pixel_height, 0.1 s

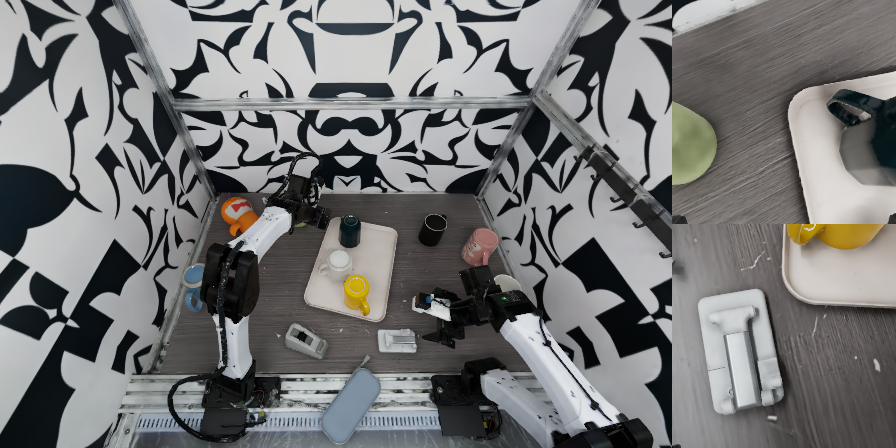R 254 762 280, -53 83 17, 19 -8 98, 94. L -62 728 629, 30 75 59, 90 0 -44, 93. Camera 885, 1 78 63, 100 -1 0

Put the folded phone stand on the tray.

R426329108493478493500 L304212144511518494501
